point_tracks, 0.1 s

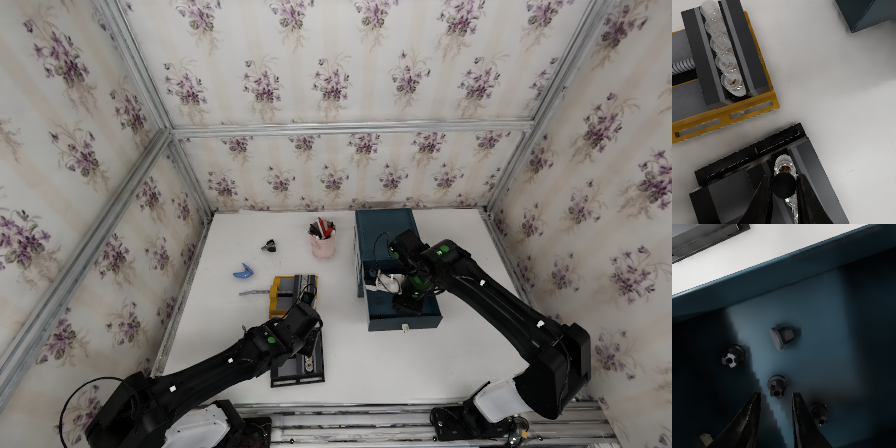R 162 206 784, -19 58 79, 29 -74 61, 24. L -84 299 839, 19 16 97, 95 23 -23, 16. Camera 904, -2 -66 -75
0: (417.1, 283.9, 0.689)
1: (397.0, 311.1, 0.771)
2: (399.7, 296.0, 0.798)
10: (291.2, 340.8, 0.723)
11: (311.7, 333.6, 0.835)
12: (299.7, 329.5, 0.843)

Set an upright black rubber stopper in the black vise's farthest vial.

0: (415.0, 284.0, 0.698)
1: (395.9, 311.9, 0.777)
2: (398.6, 297.1, 0.805)
10: (292.1, 341.3, 0.726)
11: (311.2, 334.8, 0.839)
12: (300.6, 331.1, 0.846)
